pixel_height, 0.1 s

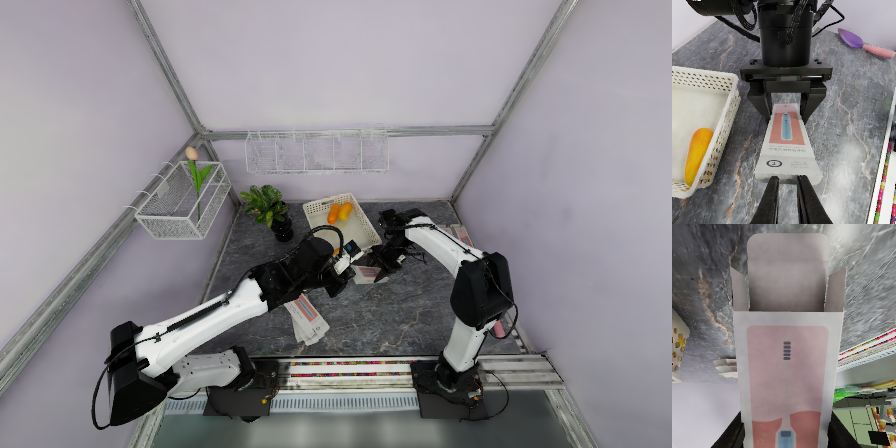R 121 655 320, -47 83 -29, 49 -3 -87, 48. L 37 556 275, 69 62 38, 49 -1 -87, 11. Camera 791, 0 77 64, 100 0 0

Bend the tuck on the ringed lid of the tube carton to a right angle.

R373274136500500500489 L347272250503499496509
